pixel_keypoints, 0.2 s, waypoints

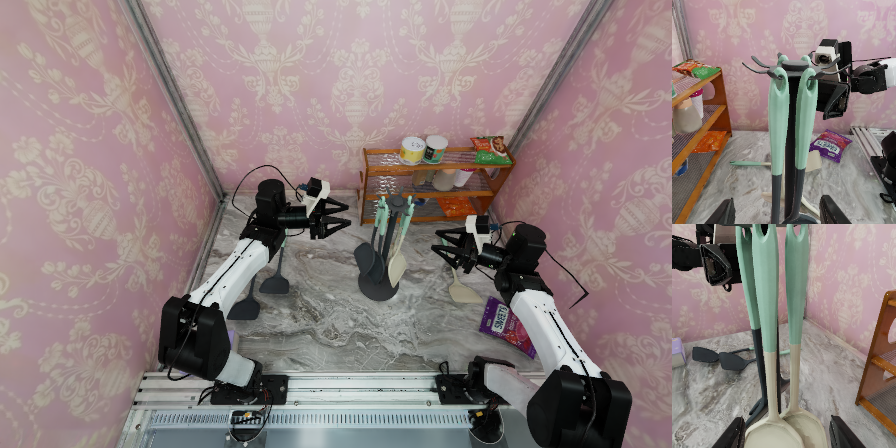R 262 43 710, -91 -29 31, 42 -70 58, 49. L 22 -23 696, 99 -5 9, 10 76 -64, 50. Camera 877, -1 -63 -78

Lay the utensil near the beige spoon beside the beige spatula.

R652548500599542497604508503 L462494545508510540507479538
